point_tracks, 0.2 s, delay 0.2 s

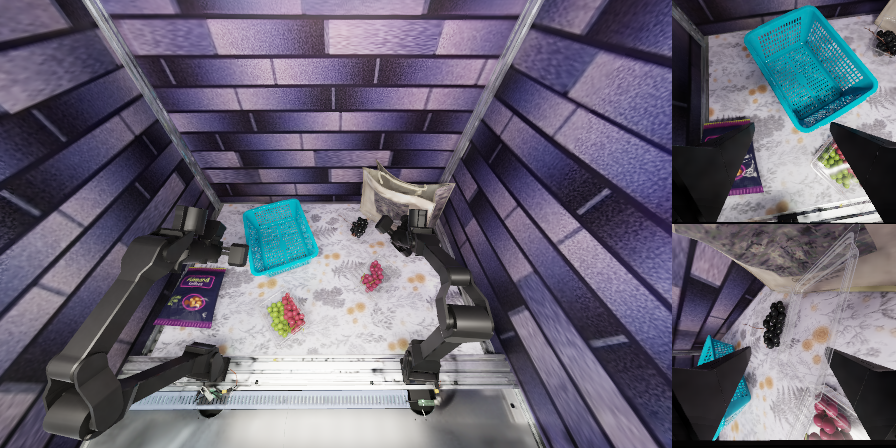R 199 43 829, -36 -7 93, 70 64 32, 86. L -333 89 638, 8 15 99, 99 11 -10, 86. Camera 795, 0 -64 -77
0: (404.9, 238.5, 0.717)
1: (376.7, 226.3, 0.812)
2: (393.0, 242.4, 0.846)
10: (201.5, 251.9, 0.519)
11: (245.4, 254.5, 0.633)
12: (213.7, 250.3, 0.643)

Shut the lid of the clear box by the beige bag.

0: (392.6, 223.7, 0.688)
1: (361.0, 219.6, 0.776)
2: (382.8, 226.8, 0.819)
10: (201.5, 251.9, 0.519)
11: (245.5, 254.6, 0.633)
12: (213.6, 250.3, 0.643)
